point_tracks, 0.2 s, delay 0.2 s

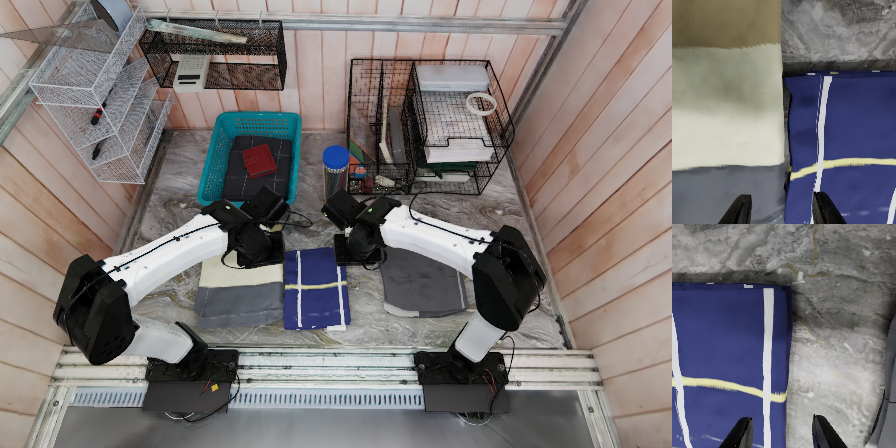R 34 84 905, -16 38 91, 98 -1 17, 34. L -152 82 890, 12 34 93, 98 -16 -7, 33. Camera 909, 1 -53 -85
0: (361.0, 242.5, 0.795)
1: (339.1, 259.4, 0.900)
2: (361.0, 258.9, 0.909)
10: (255.1, 243.5, 0.779)
11: (282.6, 256.9, 0.888)
12: (260.7, 260.3, 0.892)

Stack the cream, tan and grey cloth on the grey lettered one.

0: (310.4, 245.6, 0.808)
1: (293.7, 260.7, 0.913)
2: (315.9, 261.1, 0.923)
10: (205.7, 251.1, 0.793)
11: (239.5, 261.9, 0.903)
12: (218.0, 264.8, 0.908)
